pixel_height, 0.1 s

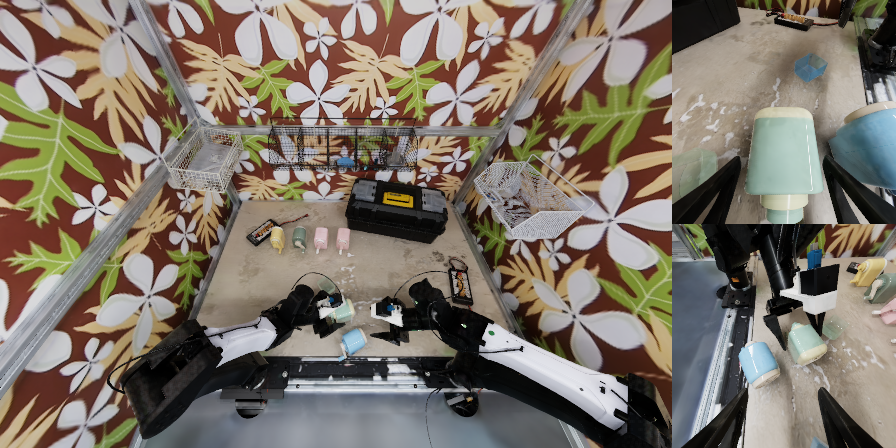R 115 665 163, -81 58 8, 9 -1 100, 70. L 6 747 214, 78 57 25, 31 -1 -95, 85. Camera 795, 0 78 63, 100 0 0

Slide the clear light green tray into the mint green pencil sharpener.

R374322131500500500506 L337311048501502501499
